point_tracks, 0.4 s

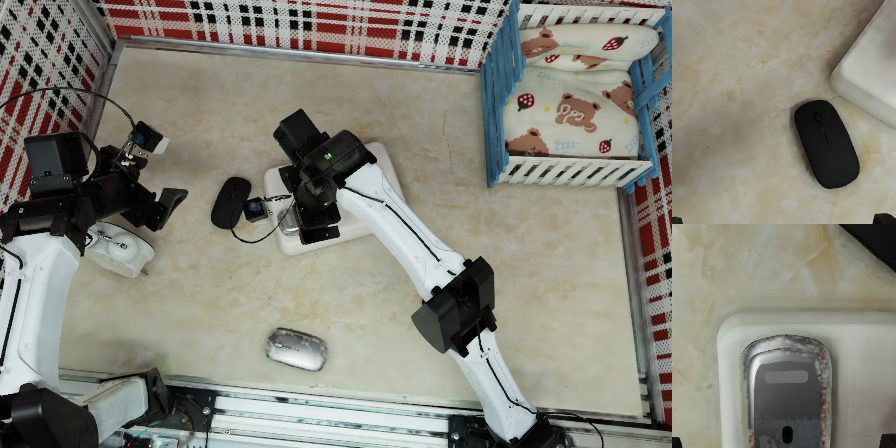R -61 -20 870, -30 29 91, -30 -93 20, 86. L -287 -72 799, 37 -30 88, 79 60 -13, 82. Camera 919, 2 -34 -94
0: (319.8, 188.5, 0.761)
1: (310.3, 240.4, 0.859)
2: (293.7, 185.5, 0.881)
10: (102.6, 198.3, 0.693)
11: (184.0, 198.1, 0.792)
12: (137.8, 161.8, 0.805)

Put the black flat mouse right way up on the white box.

0: (320.2, 188.7, 0.759)
1: (310.3, 240.6, 0.858)
2: (293.9, 184.9, 0.879)
10: (102.7, 198.5, 0.693)
11: (183.9, 198.0, 0.792)
12: (138.2, 162.2, 0.805)
